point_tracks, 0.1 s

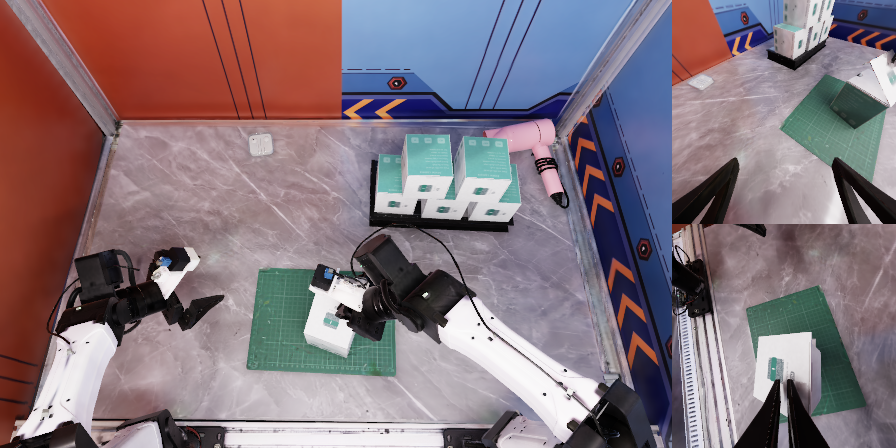R 13 157 810, -56 29 78, 30 -80 52, 8. L -249 105 861, 71 -22 66, 57 73 -37, 93. Camera 950, -1 -44 -90
0: (386.8, 301.6, 0.717)
1: (341.0, 318.9, 0.803)
2: (345.6, 305.0, 0.817)
10: (141.6, 300.5, 0.781)
11: (218.9, 303.1, 0.839)
12: (191.2, 256.8, 0.882)

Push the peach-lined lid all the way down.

0: (372.8, 294.6, 0.743)
1: (341.5, 313.6, 0.840)
2: (345.8, 300.3, 0.853)
10: (141.5, 300.3, 0.781)
11: (218.9, 303.1, 0.839)
12: (191.1, 256.7, 0.882)
